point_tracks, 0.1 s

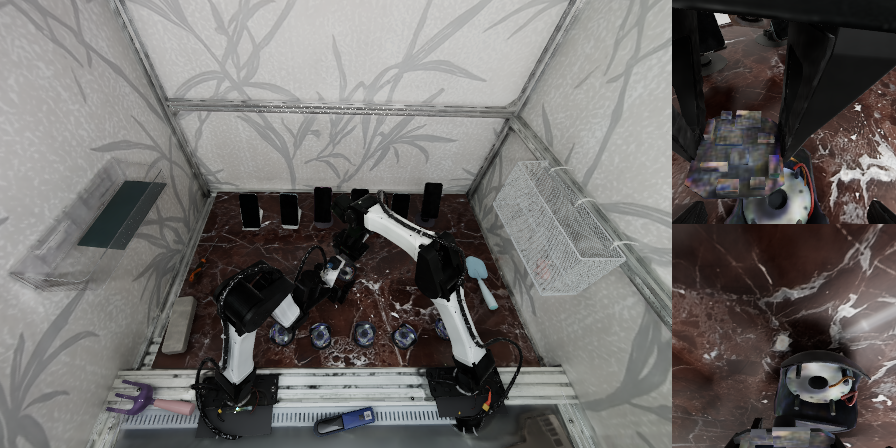R 29 115 912, -23 66 72, 77 57 -28, 43. L 20 166 903, 64 -33 69, 73 52 -43, 89. Camera 854, 3 -63 -78
0: (354.6, 235.9, 0.827)
1: (337.4, 252.9, 0.921)
2: (352.2, 264.2, 0.904)
10: (317.1, 292.4, 0.820)
11: (354.8, 284.5, 0.879)
12: (330.2, 264.5, 0.927)

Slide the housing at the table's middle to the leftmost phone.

0: (355.0, 238.9, 0.835)
1: (341.6, 258.5, 0.927)
2: (354.7, 268.3, 0.905)
10: (318.7, 292.1, 0.833)
11: (354.3, 282.1, 0.896)
12: (330.7, 263.9, 0.937)
